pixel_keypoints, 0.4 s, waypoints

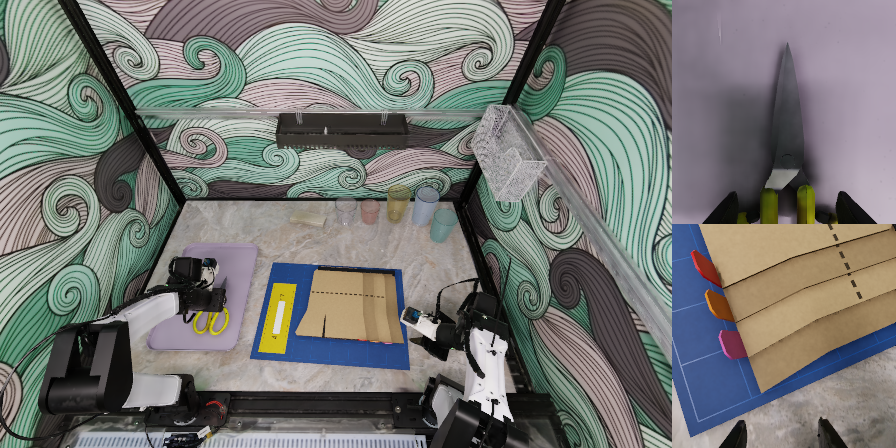R 215 290 800, -50 23 84, 42 -78 46, 41. L -372 232 921, 2 27 96, 100 5 -4, 54. Camera 887, 0 -65 -76

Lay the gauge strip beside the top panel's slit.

R617668500575680498583644502 L365602451397607457370605457
